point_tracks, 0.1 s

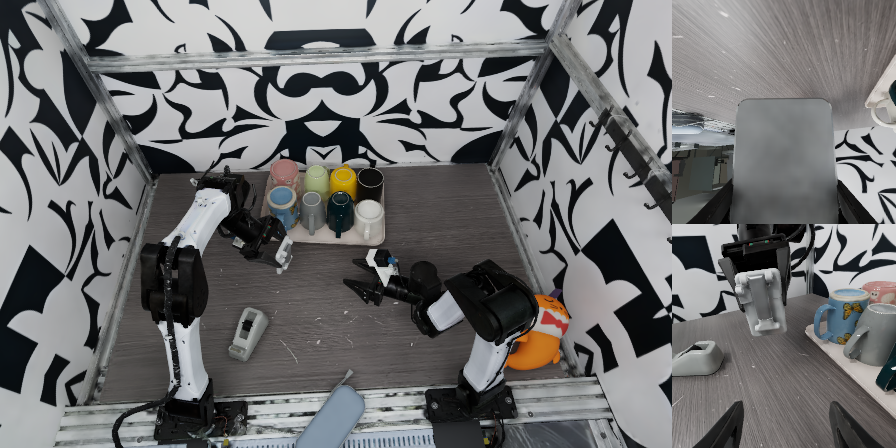R 41 120 975, -92 -27 29, 39 -73 57, 61. L -134 72 974, 67 56 48, 34 -81 47, 65. Camera 983, 0 -57 -82
0: (399.3, 287.7, 0.940)
1: (346.5, 285.7, 0.952)
2: (358.4, 259.7, 0.998)
10: (244.1, 226.0, 0.917)
11: (288.9, 239.0, 0.994)
12: (275.0, 267.9, 0.954)

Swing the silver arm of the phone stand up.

0: (391.8, 285.4, 0.940)
1: (338.9, 285.7, 0.942)
2: (349.1, 258.7, 0.988)
10: (252.3, 228.1, 0.914)
11: (299.7, 241.8, 0.974)
12: (288.9, 266.7, 0.935)
